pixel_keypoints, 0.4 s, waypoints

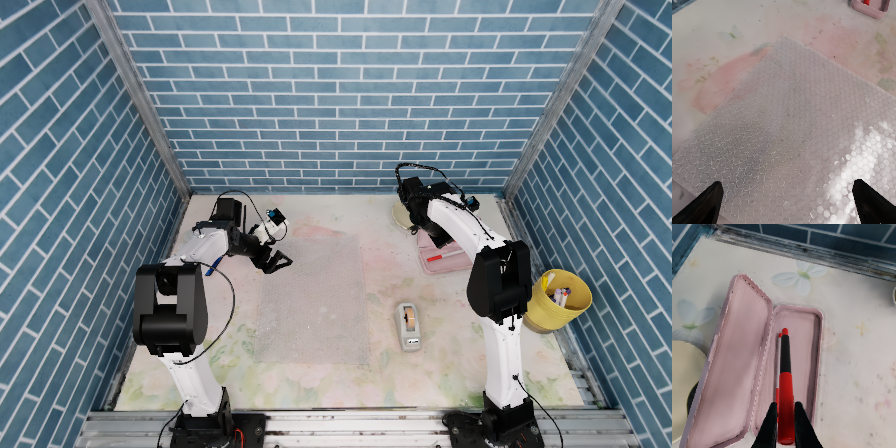R 319 32 953, 62 29 73, 33 74 -58, 12. L -155 77 947, 63 21 75, 57 53 -63, 93. Camera 887, 0 -64 -77

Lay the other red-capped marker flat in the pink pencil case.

R587517554605530541609538546 L429533495476565472462517482
